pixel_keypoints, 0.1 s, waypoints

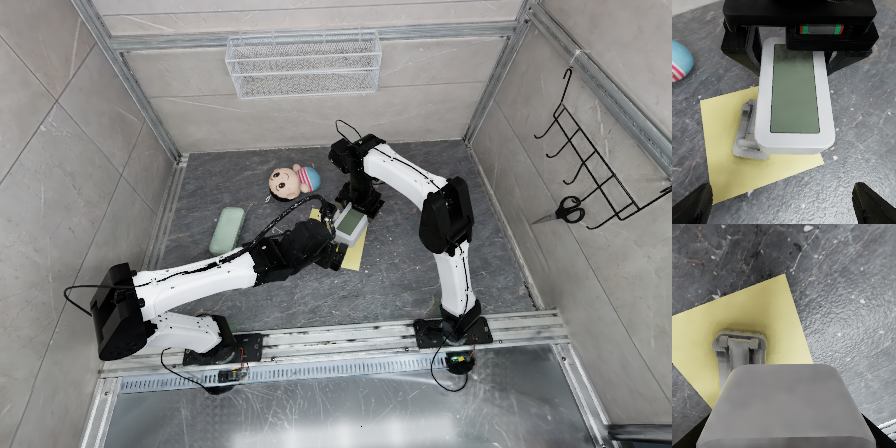R 67 -32 910, 2 55 83, 85 42 -30, 74. L -18 42 805, 41 -19 89, 86 42 -30, 91. Camera 871, 0 -54 -84

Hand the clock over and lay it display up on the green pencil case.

R524444499515478492530490507 L476543501516540503477509501
